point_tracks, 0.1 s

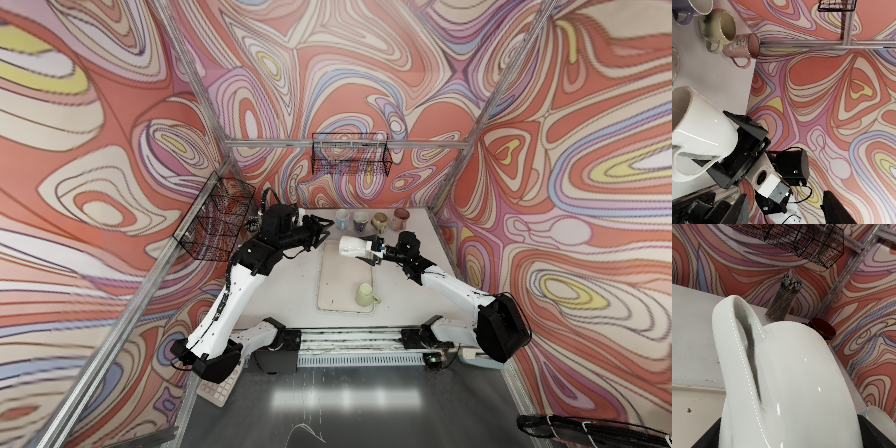R 96 97 754, -93 -13 33, 21 -95 23, 73. L -25 14 617, 75 -19 63, 29 -75 -59, 46. Camera 903, 1 -63 -77
0: (390.8, 253.8, 0.714)
1: (357.8, 259.9, 0.743)
2: (362.1, 237.1, 0.764)
10: (296.0, 236.8, 0.542)
11: (331.2, 220.5, 0.598)
12: (325.8, 235.4, 0.637)

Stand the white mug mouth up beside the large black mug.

0: (391.4, 247.7, 0.698)
1: (358.2, 247.1, 0.718)
2: (361.1, 234.0, 0.725)
10: (296.0, 236.7, 0.542)
11: (331.3, 220.4, 0.598)
12: (325.8, 235.4, 0.637)
